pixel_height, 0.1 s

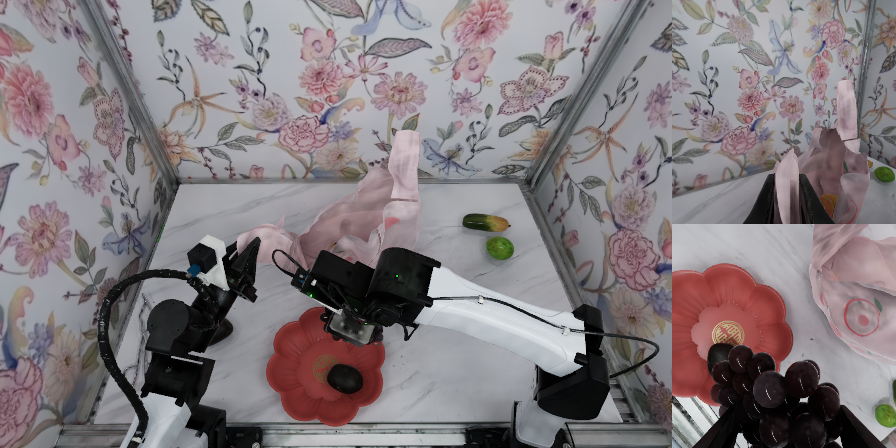R 27 624 318, -14 89 42, 39 -34 85, 69. L -149 533 397, 43 -25 87, 89 -2 -45, 17. Camera 868, 0 77 64, 100 0 0

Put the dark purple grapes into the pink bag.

R361277319529508521493 L250242335500500500483
